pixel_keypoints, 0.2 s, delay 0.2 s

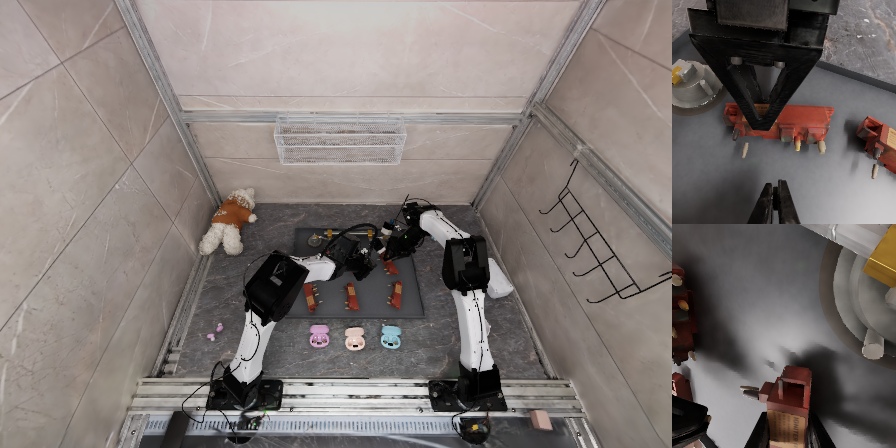R 200 129 1030, -50 65 57, 79 9 61, 25. L 134 149 987, 73 16 67, 40 69 -60, 4. Camera 902, 1 -64 -77

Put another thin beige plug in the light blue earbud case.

R573521499549551502555551495 L513580372536580398534575392
